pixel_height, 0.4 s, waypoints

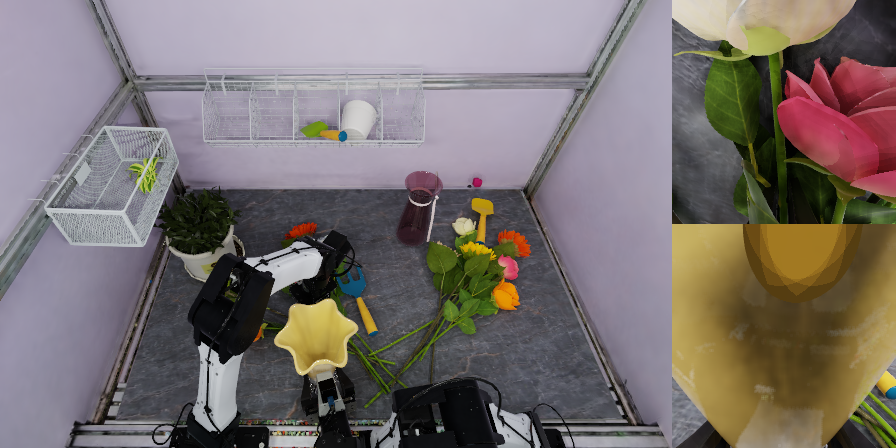R -32 826 277, -26 3 96, 96 -2 26, 64. L -68 870 470, -15 98 15, 77 3 63, 4. Camera 889, 0 77 64, 100 0 0

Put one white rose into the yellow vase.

R322370062500500500459 L295269114521496513496
